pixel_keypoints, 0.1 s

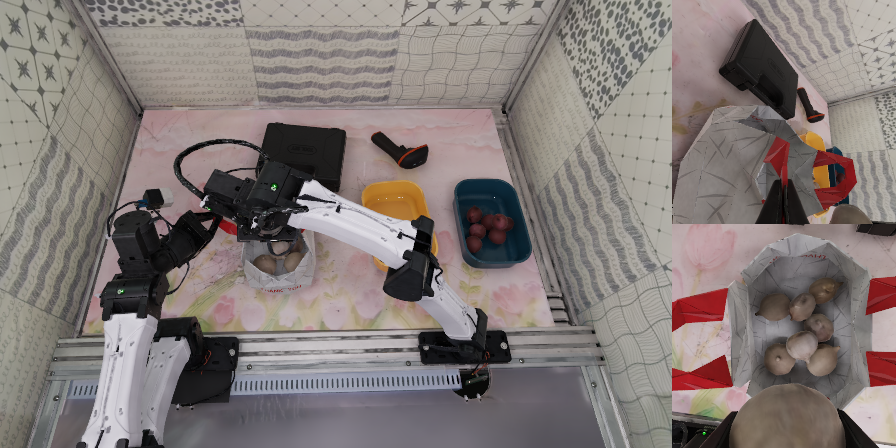R -137 9 797, -16 13 98, 99 -1 16, 61. L -247 -14 815, 45 -52 72, 58 -45 -68, 4. Camera 925, 1 -49 -87

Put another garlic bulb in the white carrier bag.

R432472607420485599454484589 L337539500382487502380492497
